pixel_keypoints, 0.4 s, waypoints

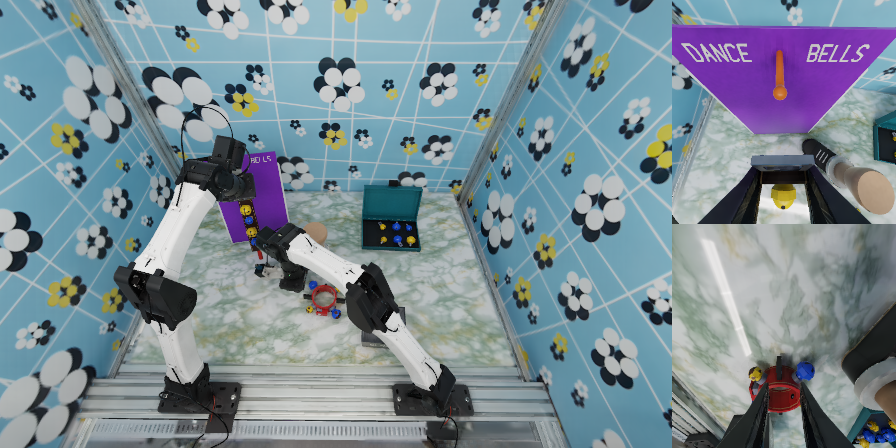R -116 188 871, 3 61 79, 12 -79 60, 32. L -272 -96 823, -8 -1 100, 99 -14 8, 40. Camera 880, 0 -63 -78

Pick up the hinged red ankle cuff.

R459567505465611495468584504 L394432490409432488402433492
